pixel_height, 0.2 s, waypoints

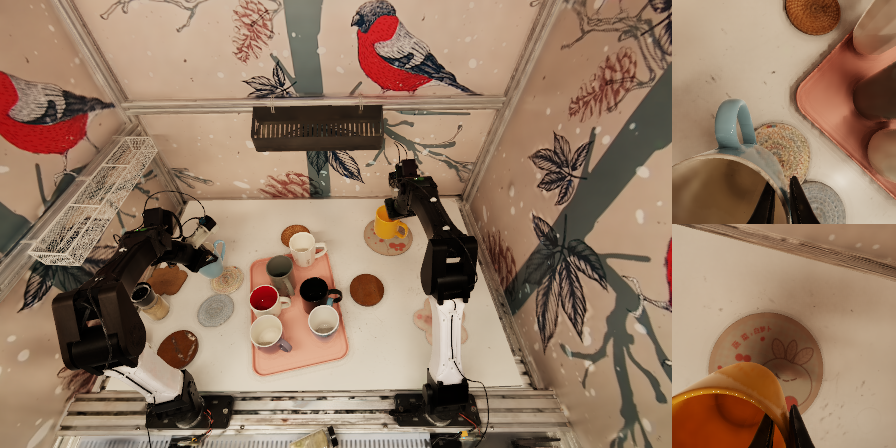R 196 745 674, -1 89 45, 98 -8 18, 11. L -378 746 499, 38 84 39, 81 -10 -58, 10. Camera 877, -1 76 65, 100 1 0

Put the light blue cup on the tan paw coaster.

R401212122500508501489 L191252141508438508490
